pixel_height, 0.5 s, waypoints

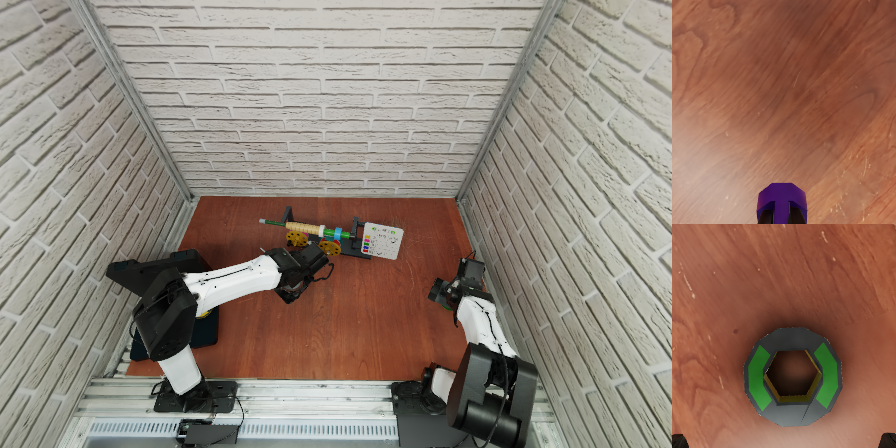R 353 809 362, 23 88 41, 87 0 -49, 92. L -124 790 392, -9 94 34, 69 -18 70, 7. Camera 881, 0 78 63, 100 0 0

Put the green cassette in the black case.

R452299072500500500501 L307280104561537527493
